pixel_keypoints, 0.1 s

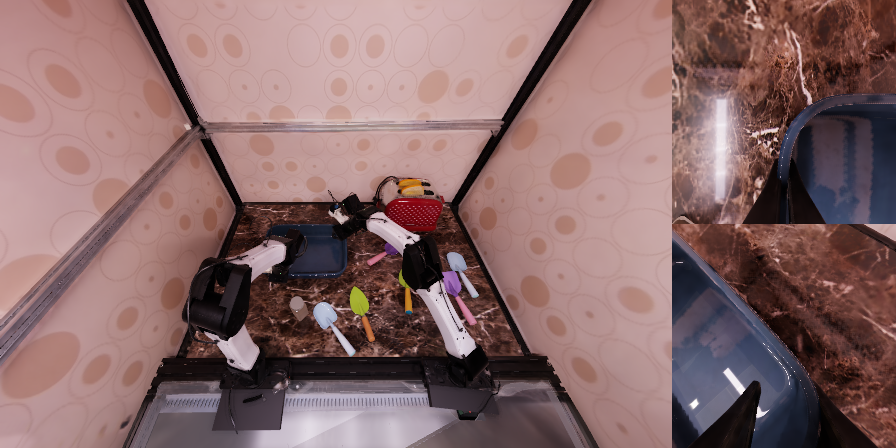R 11 41 934, -47 31 83, 71 -43 56, 47. L -235 196 801, -42 49 76, -1 -84 54, 4. Camera 798, 0 -64 -77

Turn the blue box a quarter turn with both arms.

R518498504498514510511504511 L447560501441573497440578504
